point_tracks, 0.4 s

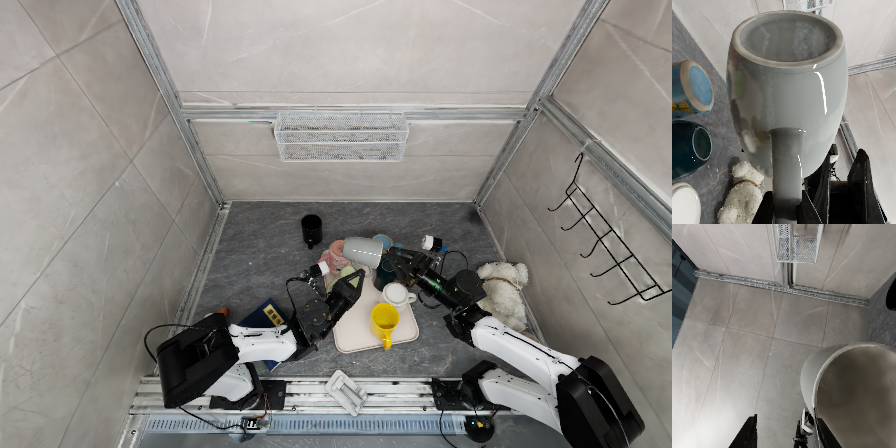R 153 80 720, -77 -58 27, -4 46 89, 33. L 67 140 745, 62 -64 45, 13 -48 -87, 14. Camera 891, 0 -64 -77
0: (432.7, 283.1, 0.687)
1: (396.0, 250.3, 0.696)
2: (391.4, 257.6, 0.743)
10: (333.1, 309.0, 0.691)
11: (361.8, 272.8, 0.730)
12: (359.3, 276.7, 0.759)

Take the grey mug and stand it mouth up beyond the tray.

0: (432.3, 282.9, 0.689)
1: (395.7, 250.2, 0.698)
2: (391.1, 257.6, 0.745)
10: (332.4, 307.2, 0.682)
11: (360.6, 270.1, 0.720)
12: (359.5, 272.3, 0.738)
